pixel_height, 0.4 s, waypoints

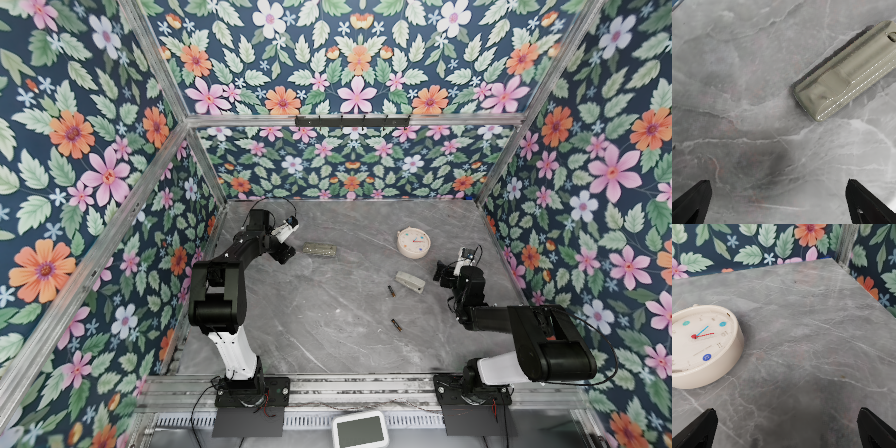R 403 822 487, 18 42 89, 98 3 -21, 95. L -191 818 575, 28 81 51, 72 17 -67, 91. Camera 901, 0 77 64, 100 0 0

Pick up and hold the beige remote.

R454266080 L297244071485561486499
